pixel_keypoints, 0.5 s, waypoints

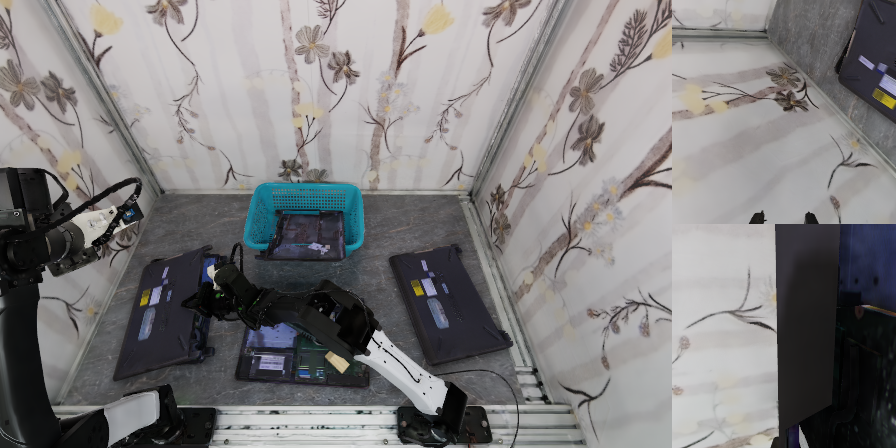R -391 210 876, -96 14 25, 28 61 74, 2. L -449 19 592, -33 -7 94, 36 91 19, 21. Camera 885, 1 -64 -77

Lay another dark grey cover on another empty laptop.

R393605486350603489354607483 L215521493258520499245485493
